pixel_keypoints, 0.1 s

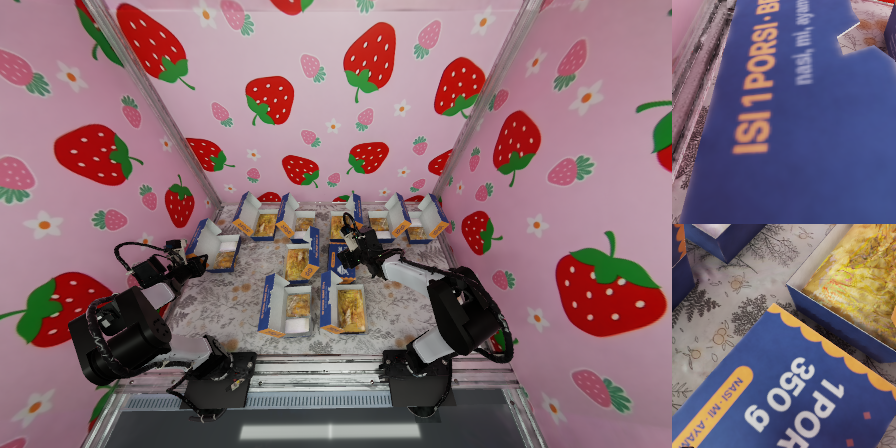R 44 110 811, -44 -1 90, 81 -43 39, 75. L -525 133 785, -1 -35 94, 98 -19 -6, 43. Camera 800, 0 -64 -77

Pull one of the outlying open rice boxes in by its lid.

R527545500502545505519530497 L342592473372560476360564477
